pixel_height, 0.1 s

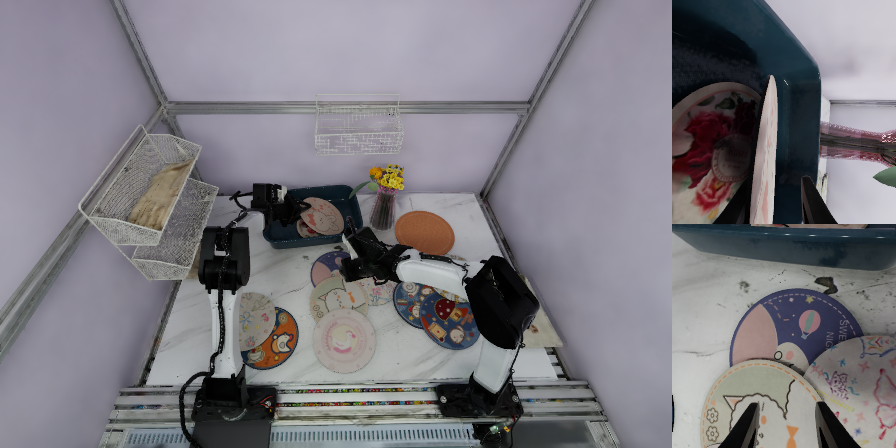R 38 788 472, -40 82 40, 88 23 41, 39. L -104 780 711, 73 45 51, 48 -88 8, 29. Camera 877, 0 77 64, 100 0 0

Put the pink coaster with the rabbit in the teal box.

R348269089500500500499 L303218058492497517510
